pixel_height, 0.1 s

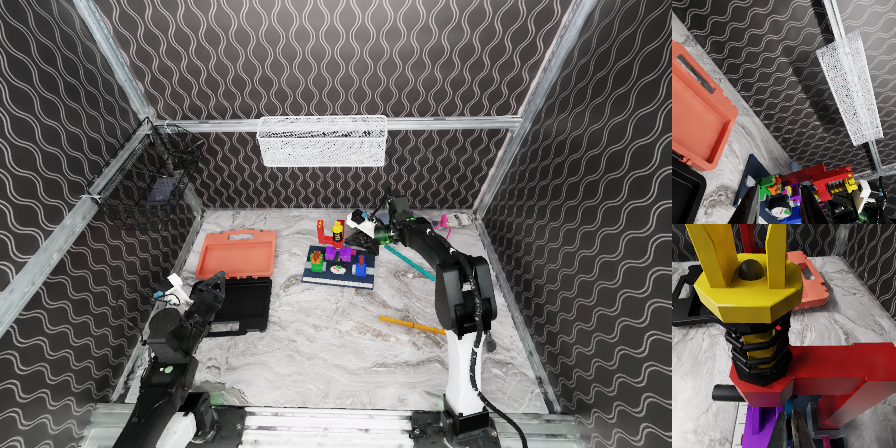R 24 705 545, -89 43 14, 14 -3 99, 5. L -320 646 383, 17 9 98, 47 -88 0, 28. Camera 870, -2 75 66, 100 3 0

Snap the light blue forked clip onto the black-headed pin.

R353242162495500500495 L220279224500500500501
